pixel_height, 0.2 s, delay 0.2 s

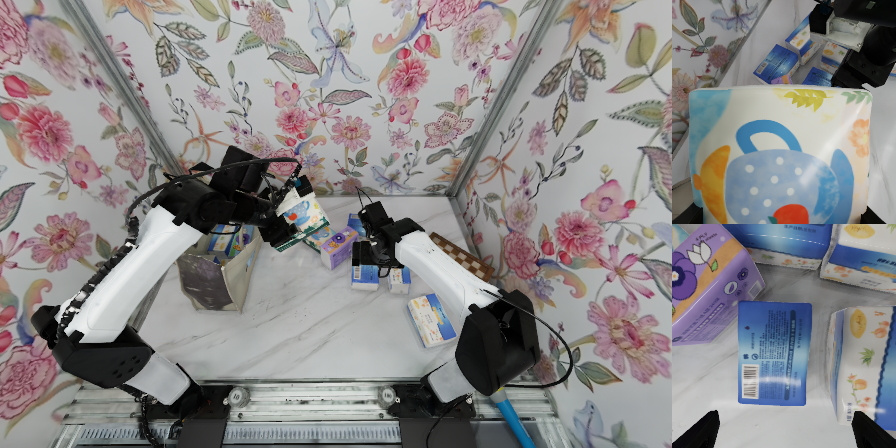R 112 642 393, -2 94 35, 100 4 -4, 94. L -104 453 386, 48 75 45, 46 22 -86, 77. Camera 793, 0 77 64, 100 0 0

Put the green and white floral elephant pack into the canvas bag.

R366261118496508495501 L241192393510436474493
